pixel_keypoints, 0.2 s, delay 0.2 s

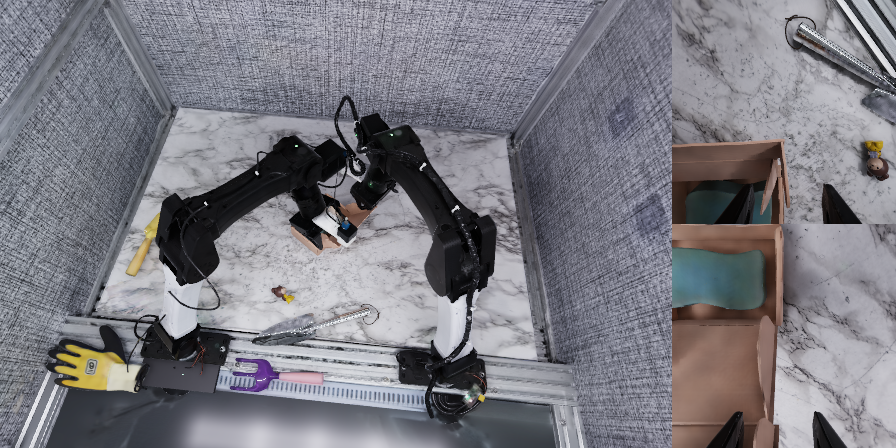R 77 -60 891, -14 37 92, 67 -65 36, 42. L -24 33 836, 27 70 66, -68 62 -39, 43. Camera 915, 2 -46 -89

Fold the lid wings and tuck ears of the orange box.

R544427495522476494540449497 L474464500479535499501506502
